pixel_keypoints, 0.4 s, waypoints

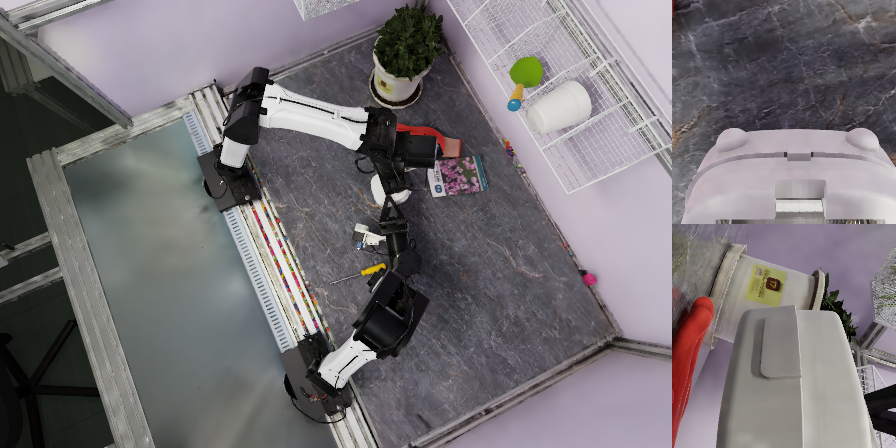R 146 -56 880, -13 -97 21, -33 -16 -93, 39. L 150 -115 835, 28 19 94, 26 93 -26, 56. Camera 941, 0 -19 -98

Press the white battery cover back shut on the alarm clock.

R562535500555470480553467521 L554409509564452509556416506
